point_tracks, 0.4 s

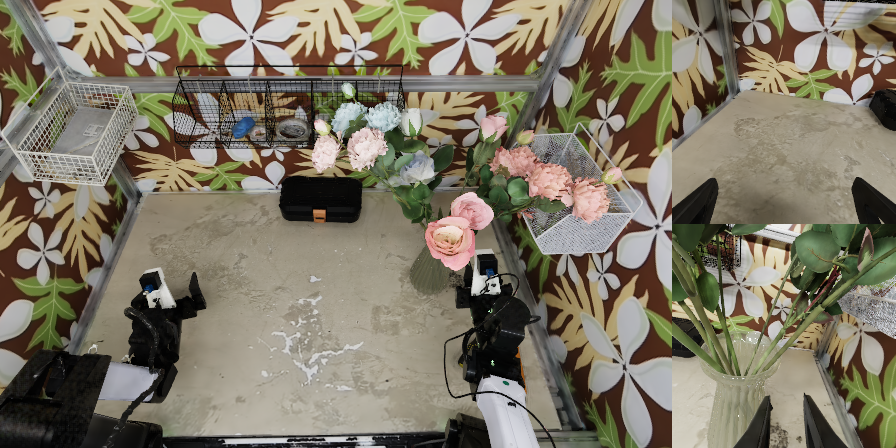R 292 82 792, 5 -74 67, 98 -9 -17, 25. L -377 134 870, -21 -68 71, 98 -20 10, 94. Camera 899, 0 -62 -78
0: (487.1, 314.0, 0.712)
1: (463.5, 263.6, 0.796)
2: (485.6, 262.0, 0.788)
10: (167.3, 326.9, 0.785)
11: (198.0, 276.6, 0.876)
12: (147.8, 287.1, 0.865)

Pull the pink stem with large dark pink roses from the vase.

0: (496.4, 316.7, 0.686)
1: (453.3, 265.6, 0.748)
2: (474.1, 256.1, 0.744)
